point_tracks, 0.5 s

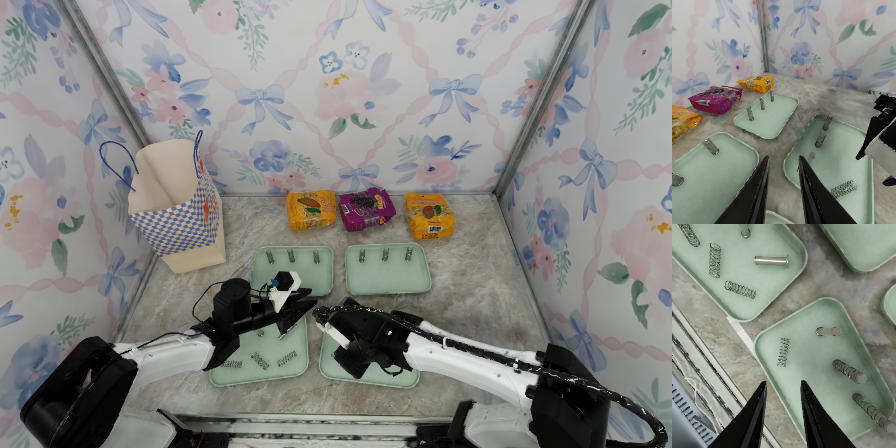R 27 292 774, -30 42 85, 60 -61 51, 35. L -63 175 806, 87 -20 46, 46 66 -60, 30. Camera 878, -3 -64 -76
0: (367.8, 346.4, 0.671)
1: (340.5, 362.6, 0.759)
2: (354.7, 342.9, 0.788)
10: (260.3, 314.0, 0.751)
11: (313.9, 306.4, 0.791)
12: (305.1, 289.8, 0.821)

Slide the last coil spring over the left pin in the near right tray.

0: (363.9, 352.0, 0.682)
1: (337.8, 363.5, 0.776)
2: (354.2, 345.5, 0.801)
10: (260.3, 314.1, 0.751)
11: (314.0, 306.7, 0.791)
12: (305.1, 289.7, 0.821)
